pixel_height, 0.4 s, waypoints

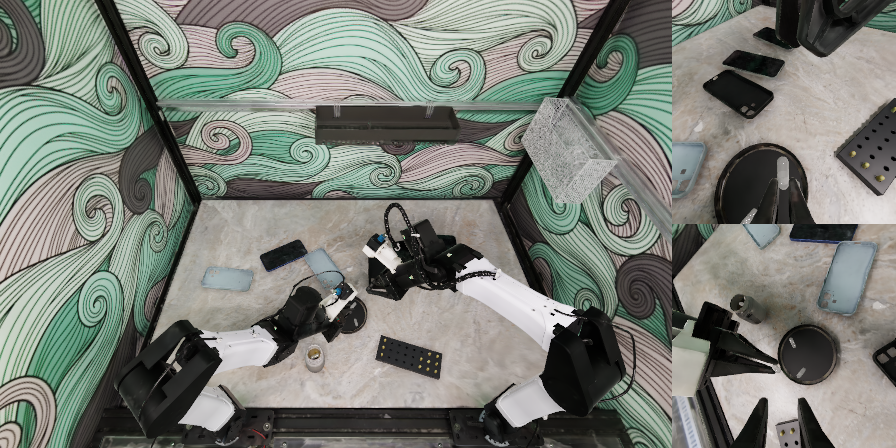R 94 726 409, -67 73 12, 54 37 75, 22. L 34 803 386, 73 48 49, 55 1 -83, 9. Camera 908, 0 77 64, 100 0 0

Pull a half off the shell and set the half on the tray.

R370293160495496493500 L356304124513491480498
